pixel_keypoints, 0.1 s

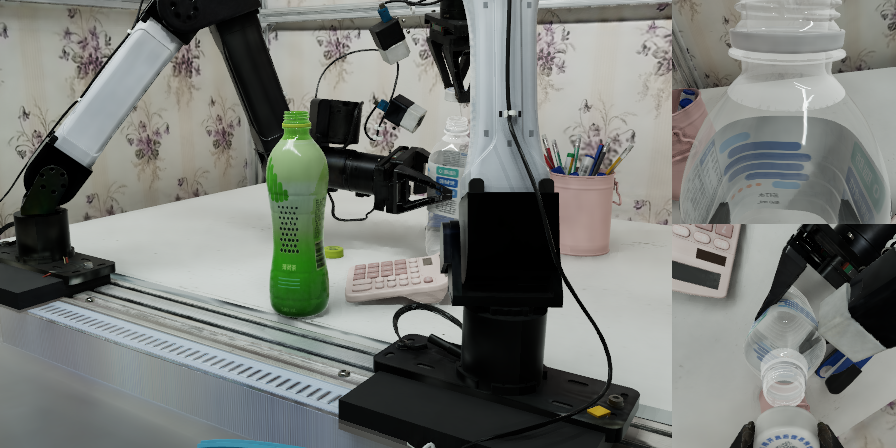R 157 -171 877, 2 91 42, -26 -40 88, 29. L 152 -52 932, 91 16 -39, -42 38 -82, 53. Camera 265, 0 -97 -22

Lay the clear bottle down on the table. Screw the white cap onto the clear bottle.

R628164512631316512618307502 L530425500605456503619431497
